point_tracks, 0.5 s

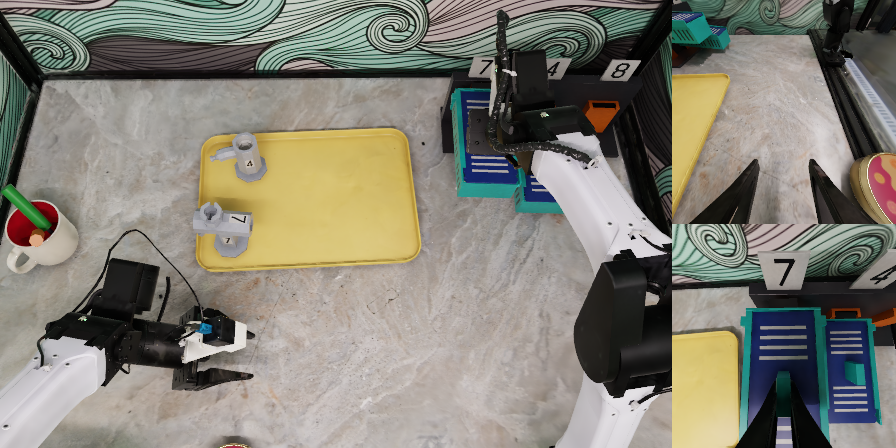R 242 -146 905, 1 -17 98, 100 3 -1, 12. L -127 183 802, 85 22 47, 1 90 -44, 54. Camera 901, 0 -43 -90
0: (511.3, 132.7, 0.787)
1: (479.4, 131.2, 0.905)
2: (499.7, 131.8, 0.905)
10: (158.7, 344.3, 0.745)
11: (243.0, 382.2, 0.785)
12: (246.3, 329.0, 0.818)

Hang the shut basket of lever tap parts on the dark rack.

0: (506.6, 137.0, 0.806)
1: (480.1, 139.1, 0.925)
2: (492.6, 139.3, 0.925)
10: (158.7, 344.4, 0.745)
11: (243.0, 382.8, 0.785)
12: (246.4, 328.7, 0.818)
